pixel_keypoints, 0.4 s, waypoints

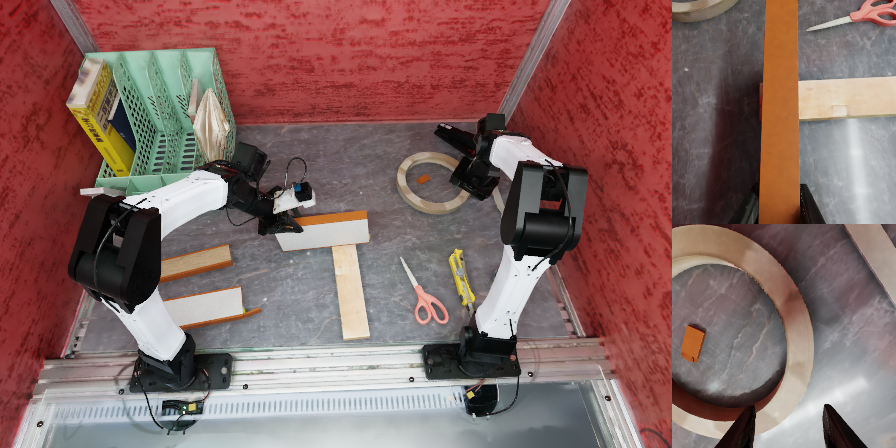R 338 -90 978, 0 28 96, 83 54 -16, 42. L -89 0 867, 67 37 64, 6 84 -54, 22. Camera 848, 1 -53 -85

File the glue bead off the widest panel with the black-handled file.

R667441470634453474661465480 L421470500462506507462495493
